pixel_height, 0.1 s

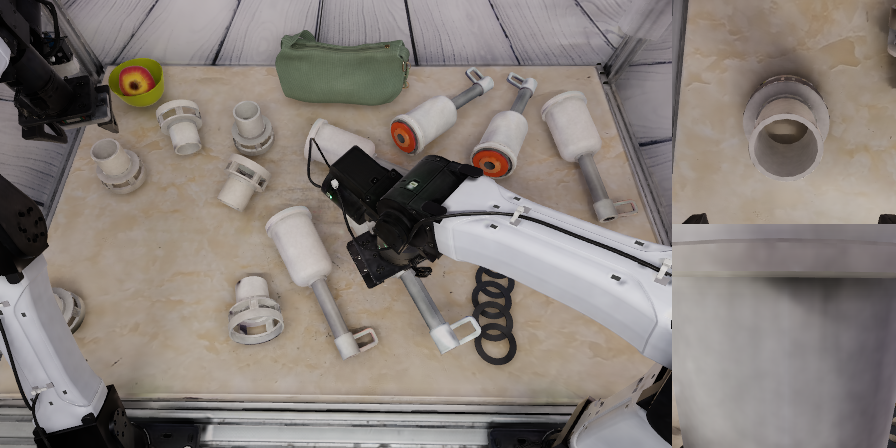R 80 580 258, 7 96 26, 89 -18 43, 70. L -415 546 463, -3 98 17, 97 -1 24, 75. Camera 695, -1 88 47, 100 1 0

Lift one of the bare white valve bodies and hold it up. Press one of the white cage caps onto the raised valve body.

R395253115500500500484 L095136121504499501501
